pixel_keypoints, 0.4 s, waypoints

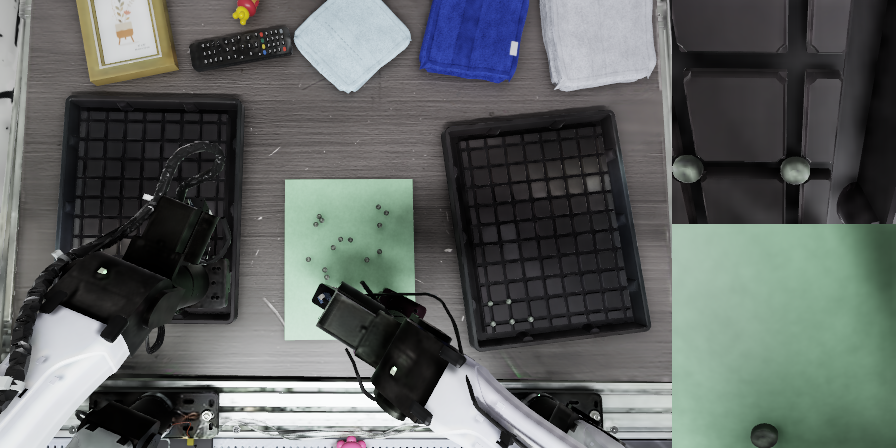R 76 154 581, 1 9 100, 45 -89 8, 7. L -199 87 567, -2 10 99, 100 1 2, 19. Camera 609, 1 -7 -100

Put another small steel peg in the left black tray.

R604680354575657387584640386 L372583417414578435385570436
